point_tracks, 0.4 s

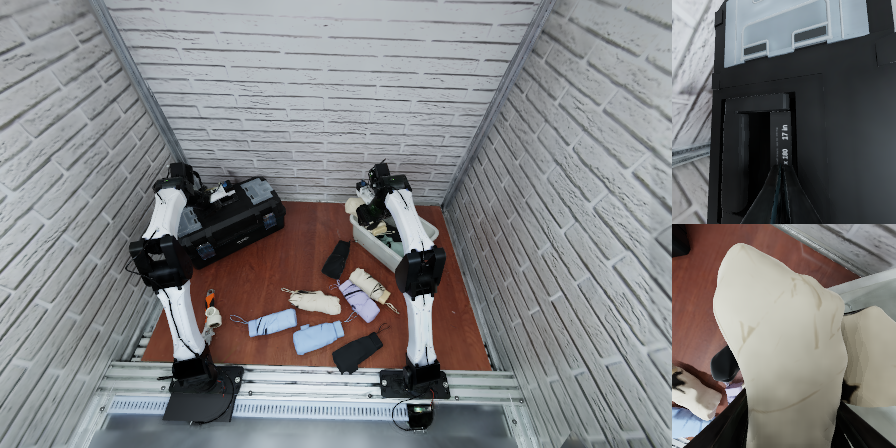R 117 -16 943, -19 37 91, 89 -33 32, 61. L -439 -65 988, 23 14 96, 53 81 -25, 0. Camera 915, 3 -63 -78
0: (379.8, 205.1, 0.834)
1: (358.7, 223.3, 0.929)
2: (377.7, 216.0, 0.956)
10: (196.5, 199.5, 0.873)
11: (221.3, 208.9, 0.986)
12: (219.1, 204.7, 0.991)

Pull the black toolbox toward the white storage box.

0: (410.2, 204.9, 0.864)
1: (388.1, 219.3, 0.963)
2: (395.1, 213.9, 0.980)
10: (207.0, 209.4, 0.851)
11: (234.1, 222.8, 0.952)
12: (232.2, 219.0, 0.961)
